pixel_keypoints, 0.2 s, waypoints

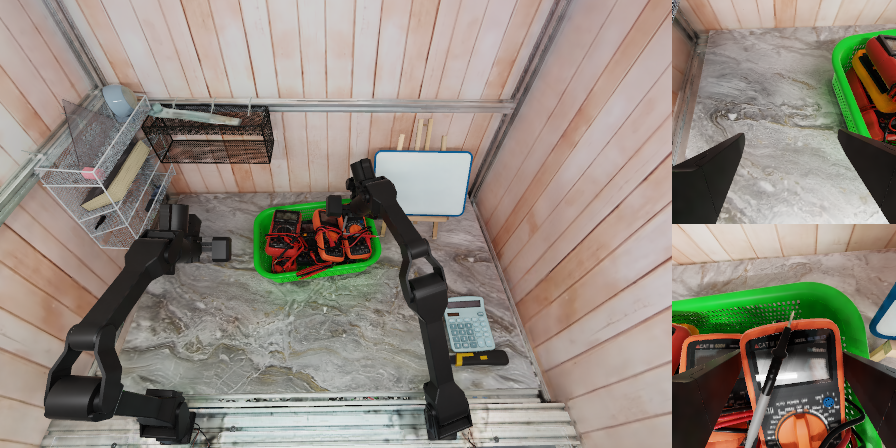R 46 -34 1019, -26 17 95, 97 4 25, 85. L -353 65 876, -2 3 100, 100 0 2, 85. Camera 907, 0 -63 -78

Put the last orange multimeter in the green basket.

R529466483498476483533480487 L348540500389536500346536500
